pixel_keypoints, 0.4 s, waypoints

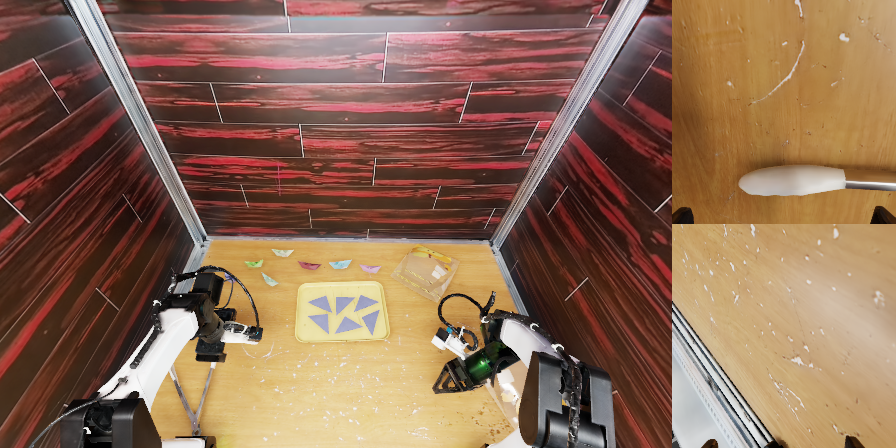R 263 402 731, -68 65 34, 65 31 69, 57. L -296 312 791, 0 59 81, -4 80 -59, 78. Camera 888, -1 -70 -71

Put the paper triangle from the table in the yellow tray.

R647708500601745503611742496 L372656489383709489393646494
